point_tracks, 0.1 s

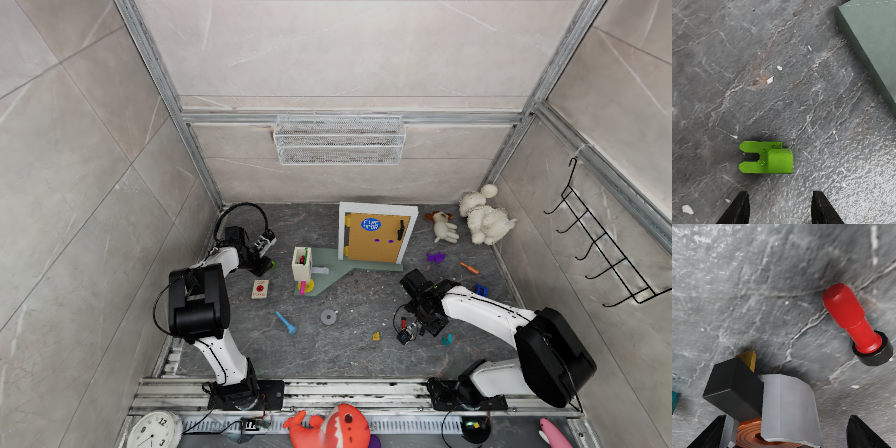R 284 303 874, 17 48 86, -65 -60 47, 72. L -256 144 985, 28 23 93, 83 43 -36, 36. Camera 901, 0 -64 -77
0: (428.8, 310.2, 0.771)
1: (435.8, 329.1, 0.853)
2: (413.1, 307.3, 0.895)
10: (246.1, 260.1, 0.873)
11: (271.4, 267.3, 0.975)
12: (260.0, 259.9, 0.995)

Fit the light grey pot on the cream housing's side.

0: (429.7, 312.5, 0.773)
1: (437.9, 331.3, 0.853)
2: (414.5, 310.0, 0.897)
10: (246.1, 260.1, 0.873)
11: (271.4, 267.3, 0.975)
12: (259.9, 259.8, 0.995)
